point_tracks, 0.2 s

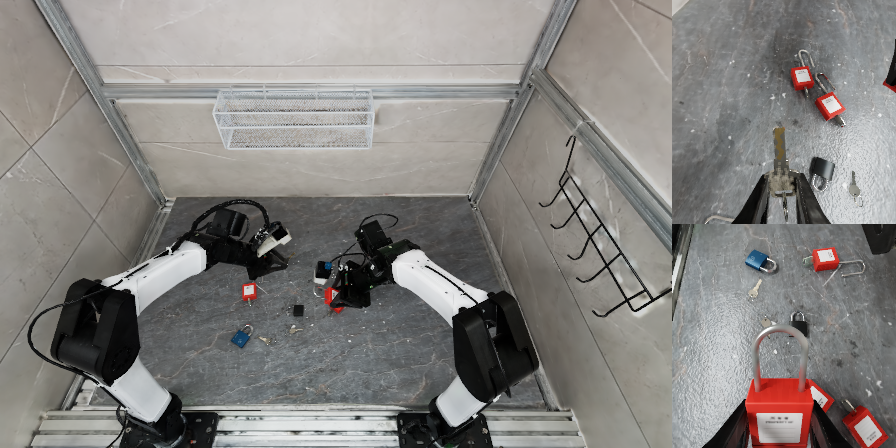R -1 180 815, -65 51 57, 0 -75 66, 38. L -147 104 868, 69 27 67, 37 67 -65, 21. Camera 880, 0 -65 -76
0: (369.3, 276.3, 0.747)
1: (335.5, 306.9, 0.796)
2: (335.4, 286.1, 0.834)
10: (240.7, 253.9, 0.787)
11: (282.8, 269.0, 0.855)
12: (278.7, 257.5, 0.881)

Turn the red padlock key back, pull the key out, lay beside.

0: (362.7, 283.4, 0.739)
1: (338.2, 309.0, 0.813)
2: (338.2, 301.7, 0.826)
10: (249.2, 254.2, 0.786)
11: (282.8, 275.1, 0.865)
12: (278.5, 265.5, 0.888)
